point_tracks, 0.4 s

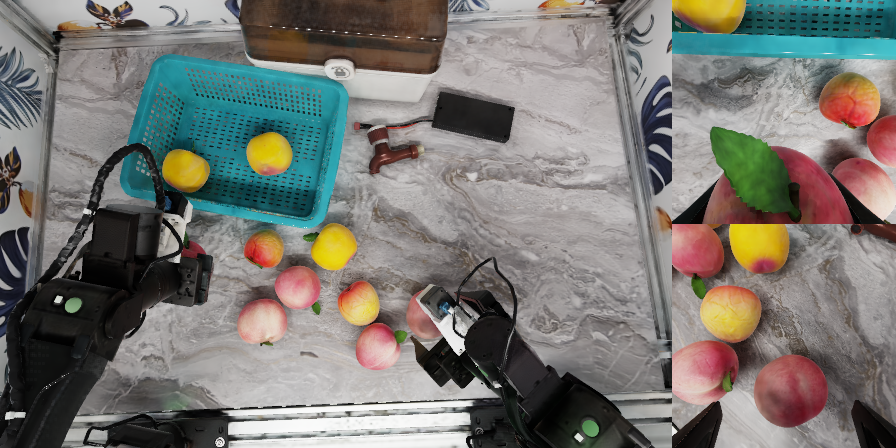R 158 147 654, -37 -26 89, 73 -68 11, 93. L -228 64 658, 7 -9 99, 99 15 -6, 69. Camera 787, -2 -18 -98
0: (495.3, 363.7, 0.547)
1: (413.6, 346.8, 0.648)
2: (465.8, 294.7, 0.660)
10: (146.8, 283.5, 0.538)
11: (214.9, 270.3, 0.655)
12: (158.6, 261.1, 0.660)

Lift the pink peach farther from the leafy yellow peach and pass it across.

0: (499.9, 371.3, 0.562)
1: (420.5, 355.0, 0.665)
2: (471.9, 304.4, 0.677)
10: (143.7, 282.6, 0.532)
11: (199.7, 267.9, 0.650)
12: (168.8, 263.0, 0.653)
